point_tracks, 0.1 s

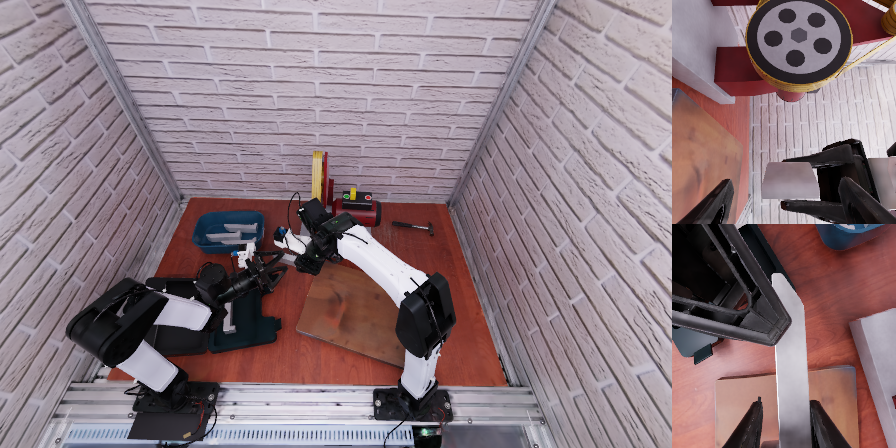R -93 113 815, -45 44 78, 34 -72 61, 31. L -156 111 827, 83 -42 36, 2 -63 -78, 75. Camera 887, 3 -65 -76
0: (320.5, 247.9, 0.722)
1: (299.4, 271.2, 0.800)
2: (306.7, 256.9, 0.831)
10: (241.9, 283.3, 0.784)
11: (279.5, 253.5, 0.790)
12: (283.6, 271.0, 0.864)

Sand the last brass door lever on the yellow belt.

0: (320.5, 247.9, 0.722)
1: (301.7, 266.8, 0.809)
2: (304.6, 261.1, 0.821)
10: (241.8, 283.4, 0.784)
11: (279.4, 253.6, 0.790)
12: (283.5, 271.1, 0.864)
